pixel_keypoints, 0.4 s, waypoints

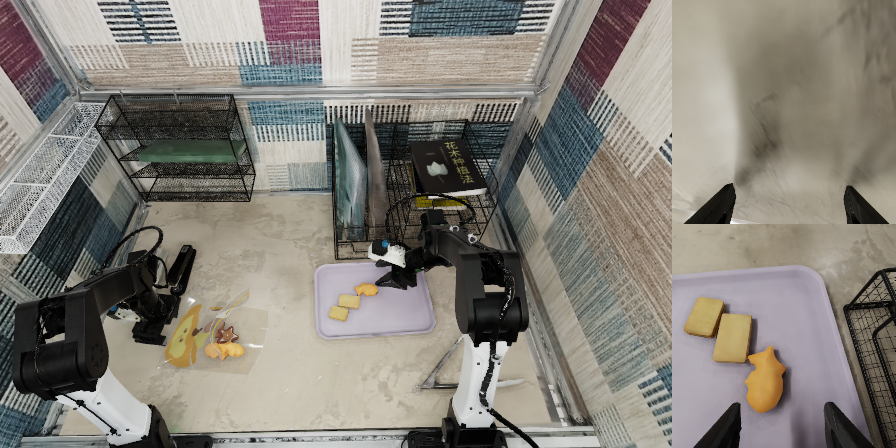R 117 129 973, -72 37 59, 9 -79 61, 54. L -426 264 941, -1 64 77, 12 -77 63, 70. Camera 909, -2 -63 -77

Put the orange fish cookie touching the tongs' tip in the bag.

R585558499546603493546563501 L314623499340630502324684497
